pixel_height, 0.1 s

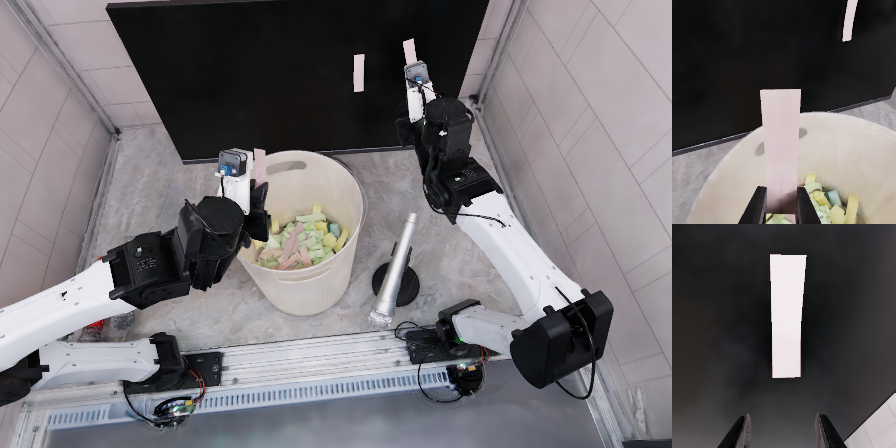R 146 510 578, -5 11 99, 96 -29 8, 39. L -142 529 385, 25 28 93, 96 3 -27, 17. Camera 881, -2 86 51, 100 2 0

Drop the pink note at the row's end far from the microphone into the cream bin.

R416083391507496501501 L258196347497501501484
